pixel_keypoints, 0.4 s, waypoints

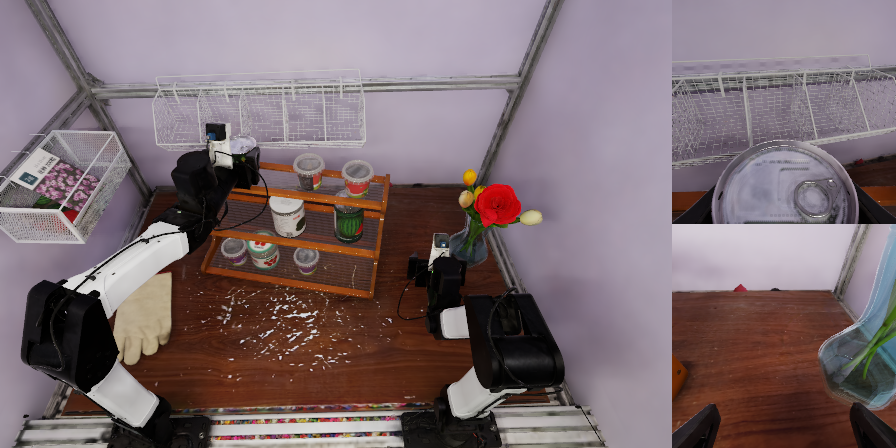R 258 87 928, 15 -49 86, 99 5 -14, 92. L -217 -167 805, 21 -72 67, 98 16 -14, 72. Camera 871, 0 -65 -76

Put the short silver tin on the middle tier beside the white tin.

R602593500 L348488398395430407357423407
